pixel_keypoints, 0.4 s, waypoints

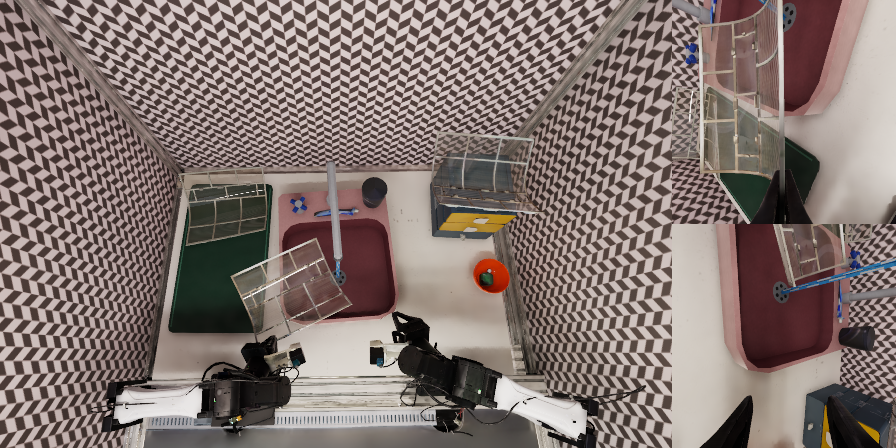R 153 256 878, -37 -33 87, -4 -93 -37, 51. L -168 306 920, 19 -39 90, 30 90 32, 2. Camera 1150, 0 -35 -94

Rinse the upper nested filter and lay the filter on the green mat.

R610684486579656490581617486 L418715507432664504429658506
